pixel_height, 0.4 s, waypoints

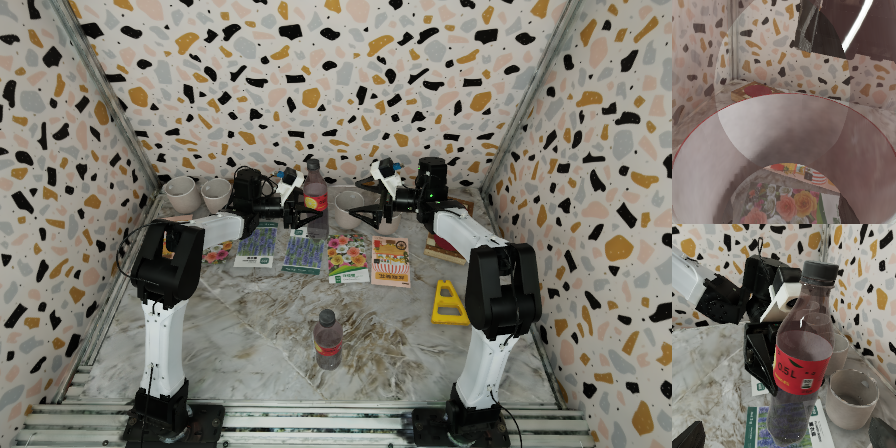R 63 612 587, -97 14 19, 20 2 98, 95. L -40 685 621, 98 12 15, 16 -18 -97, 60. Camera 875, 1 77 63, 100 -2 0

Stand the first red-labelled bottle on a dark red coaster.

R357198263500500500501 L320208200514510501478
